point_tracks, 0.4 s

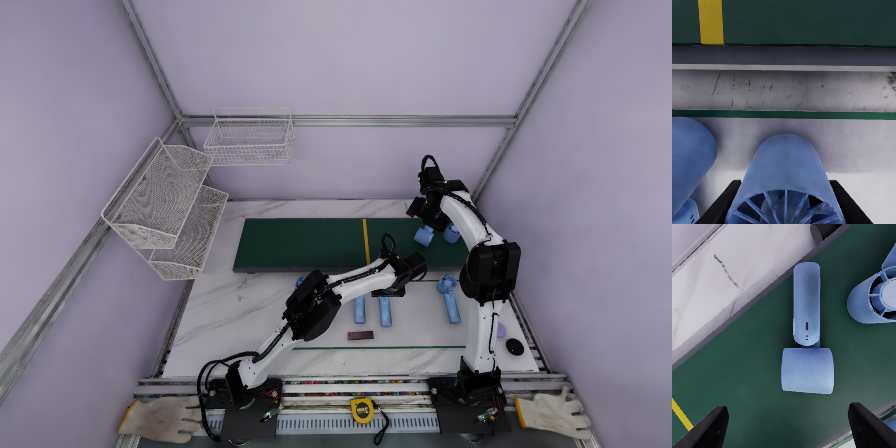R 313 -11 967, 12 31 94, 81 52 -28, 84. L 159 218 925, -1 37 93, 100 0 1, 53. Camera 894, 1 -63 -78
0: (432.1, 208.3, 0.854)
1: (412.1, 213.4, 0.982)
2: (438.7, 228.6, 0.953)
10: (390.2, 282.7, 0.814)
11: (394.1, 288.8, 0.925)
12: (372.5, 289.0, 0.924)

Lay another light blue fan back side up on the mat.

0: (431.8, 214.1, 0.869)
1: (413.0, 222.6, 0.995)
2: (440.1, 237.1, 0.957)
10: (390.2, 282.0, 0.812)
11: (391.7, 287.6, 0.925)
12: (374.2, 287.7, 0.924)
